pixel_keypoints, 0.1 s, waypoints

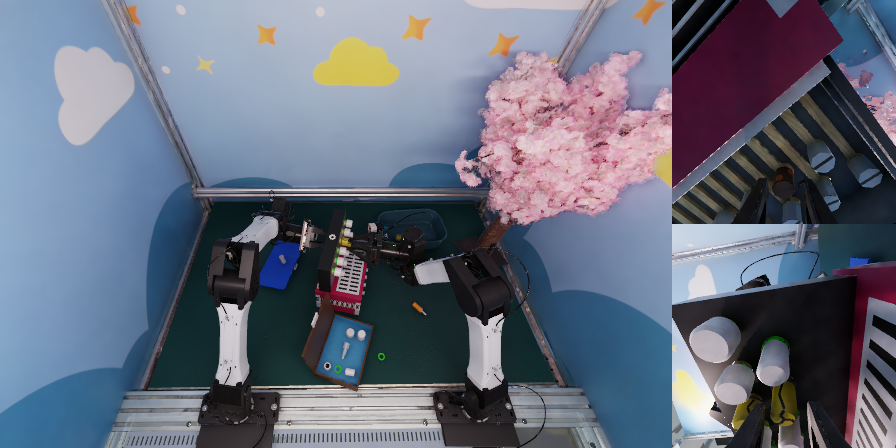R 50 65 917, -98 -15 13, -3 75 66, 32. L -21 50 929, 98 17 6, 17 -99 0, 27. Camera 903, 1 -65 -76

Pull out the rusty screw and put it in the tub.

R554540500516524503515538497 L458515495497516494494533494
